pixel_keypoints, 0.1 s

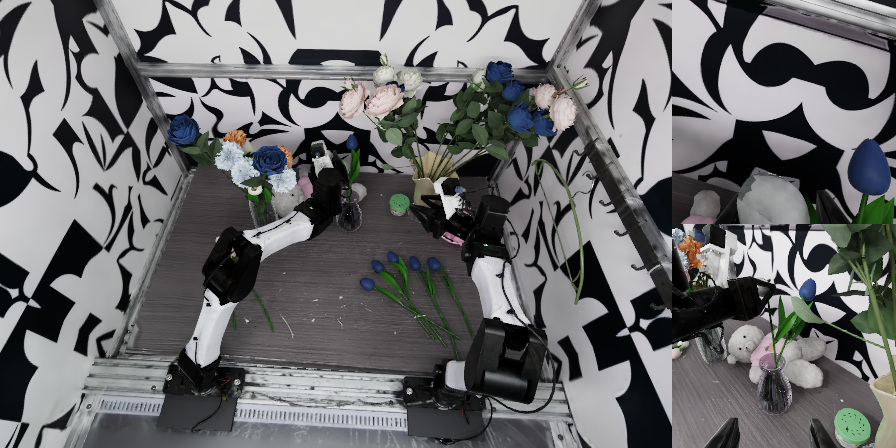R 211 -51 890, -69 -47 55, 71 -58 41, 38. L -23 -194 1013, -5 -81 58, 96 -19 -19, 36. Camera 997, 0 -57 -83

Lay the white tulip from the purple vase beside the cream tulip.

R625503500575480498591459502 L493445504499396506484402504
